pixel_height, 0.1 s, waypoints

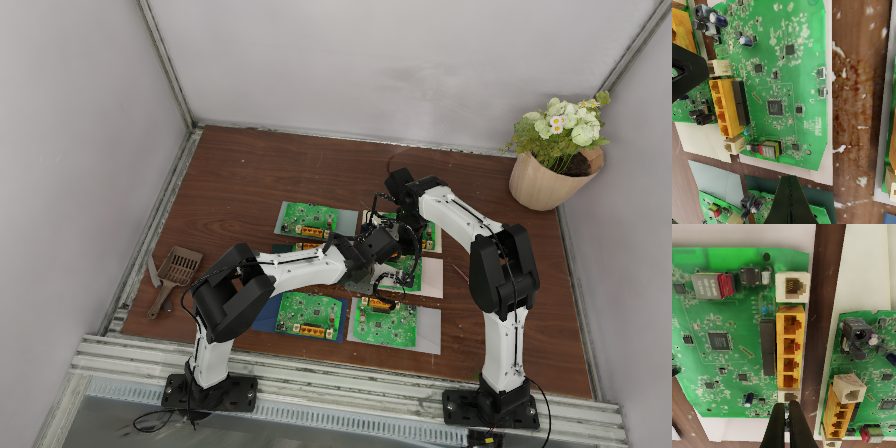R 189 914 499, 2 100 -2, 14 1 99, 5. L 94 909 435, 24 90 37, -22 42 -88, 2. Camera 959, 1 84 54, 100 -2 0

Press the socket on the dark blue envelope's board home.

R404248065499500499499 L356267088489493490499
